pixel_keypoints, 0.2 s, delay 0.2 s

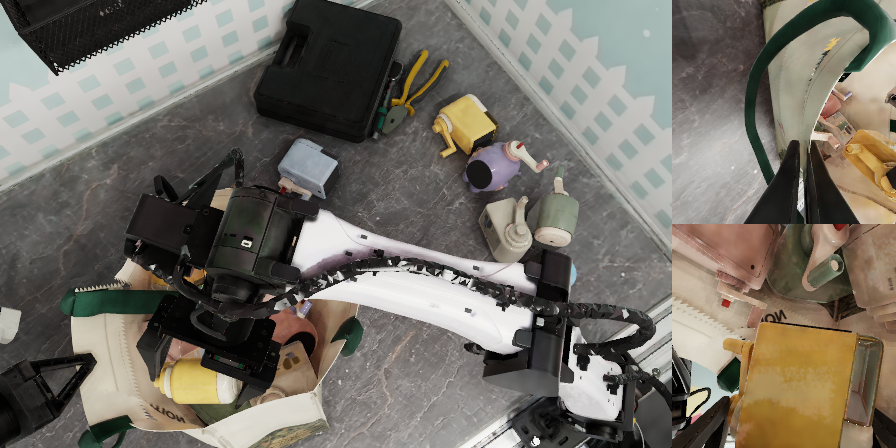R -143 168 576, -36 80 49, 93 36 9, 86. L -286 160 616, 54 -33 77, 66 -41 -63, 4. Camera 820, 0 -35 -94

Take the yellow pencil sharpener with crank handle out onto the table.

R393613491316715486406763490 L141810500251708502246713498
